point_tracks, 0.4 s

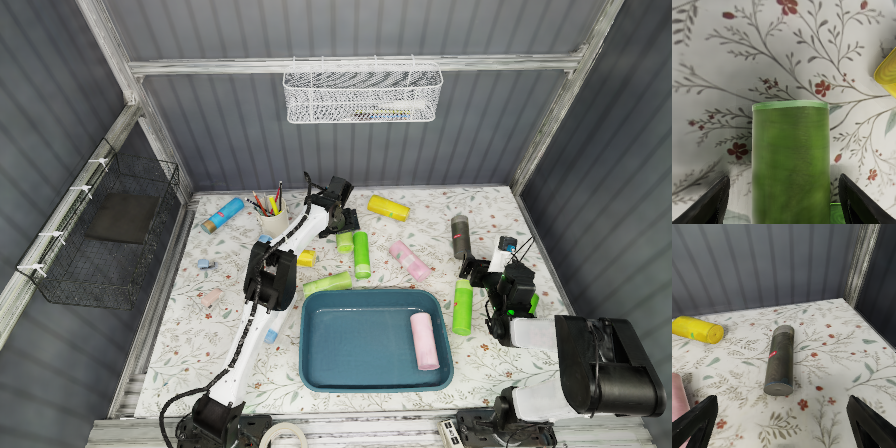R 390 84 908, 7 -57 82, 99 11 -1, 97. L 17 12 1105, 20 22 95, 96 -24 -15, 78. Camera 893, -2 -63 -78
0: (499.0, 289.1, 0.810)
1: (462.4, 253.6, 0.909)
2: (507.1, 258.4, 0.907)
10: (333.3, 218.9, 0.991)
11: (356.2, 224.2, 1.098)
12: (326.6, 231.5, 1.112)

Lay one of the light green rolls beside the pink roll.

10: (334.5, 219.2, 0.995)
11: (357.1, 224.7, 1.101)
12: (328.9, 231.5, 1.116)
